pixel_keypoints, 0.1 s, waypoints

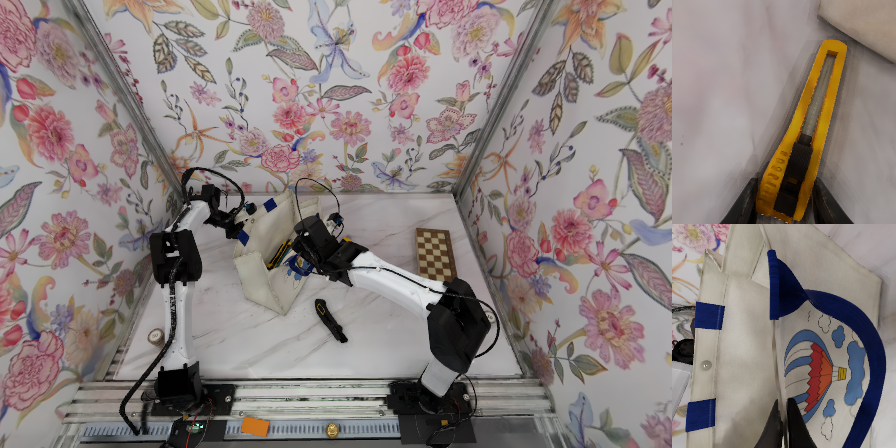R -94 52 823, -42 -16 89, 65 64 42, 6. L -321 22 1098, 59 31 75, 29 78 -55, 39. Camera 873, 0 -64 -77

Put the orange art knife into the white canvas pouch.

R482543500465524502469530498 L381484468411502483410496463
